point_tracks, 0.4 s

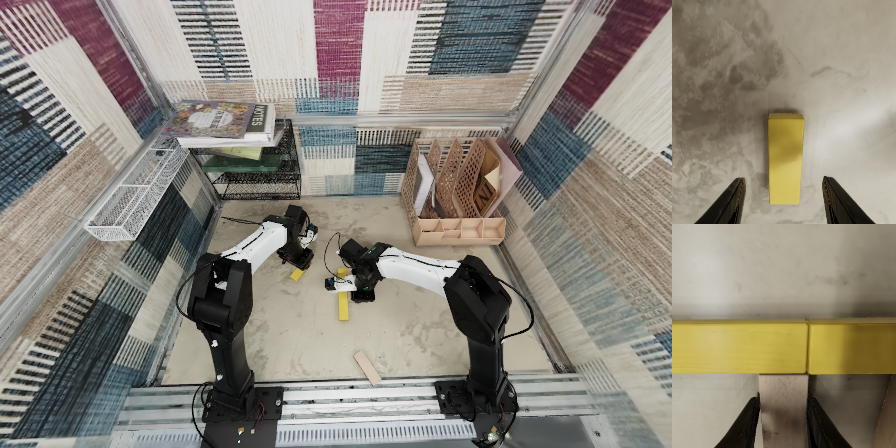R 69 237 809, -15 63 76, -2 -77 63, 35. L -125 133 850, 9 52 85, 85 40 -34, 57. Camera 797, -1 -63 -78
0: (365.8, 278.9, 0.718)
1: (357.5, 303.5, 0.792)
2: (356.2, 287.5, 0.827)
10: (291.7, 247.2, 0.748)
11: (309.2, 267.4, 0.837)
12: (291.6, 257.2, 0.863)

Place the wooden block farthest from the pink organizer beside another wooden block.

0: (366.4, 276.5, 0.704)
1: (358.1, 304.3, 0.773)
2: (356.5, 283.2, 0.819)
10: (291.7, 247.2, 0.748)
11: (309.3, 267.4, 0.837)
12: (291.5, 257.2, 0.863)
